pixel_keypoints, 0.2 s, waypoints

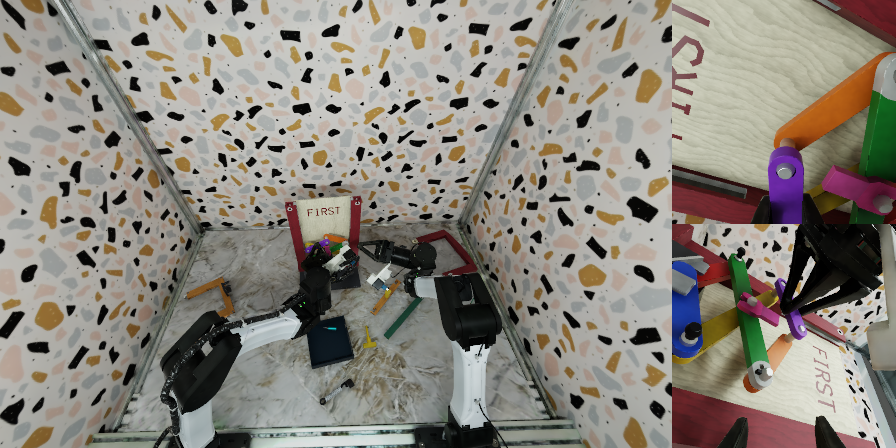R 78 69 817, -96 -26 7, -2 -17 -99, 39. L -52 73 804, -7 -70 71, 45 61 65, 16. Camera 865, -2 -68 -73

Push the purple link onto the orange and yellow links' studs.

R563548500525534505526532494 L484582503484536498481531512
